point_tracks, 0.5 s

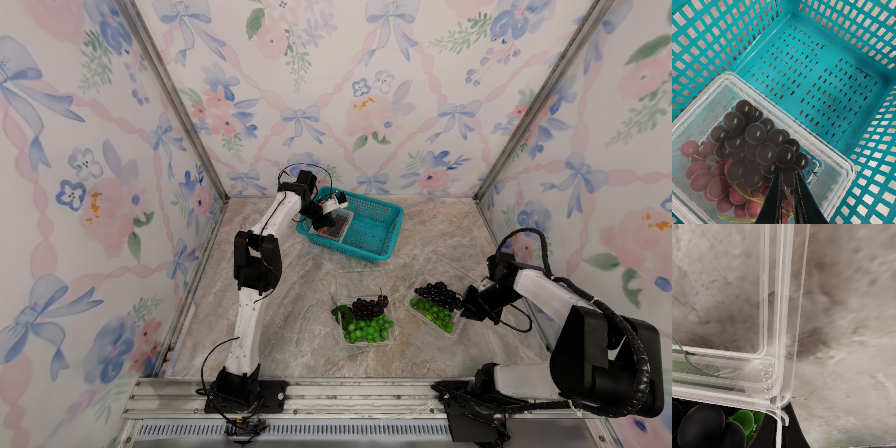R 399 279 749, -22 64 74, 76 59 -28, 2. L -12 -4 898, 60 37 71, 29 73 -62, 9. Camera 797, 0 -63 -78
0: (492.1, 298.6, 0.660)
1: (461.9, 312.0, 0.752)
2: (468.4, 316.9, 0.746)
10: (310.9, 209.6, 0.813)
11: (333.8, 225.9, 0.889)
12: (331.6, 220.3, 0.907)

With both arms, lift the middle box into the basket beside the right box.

0: (495.2, 304.5, 0.648)
1: (464.5, 315.3, 0.744)
2: (469.8, 320.8, 0.737)
10: (317.2, 206.4, 0.734)
11: (342.9, 218.2, 0.817)
12: (339.4, 212.6, 0.832)
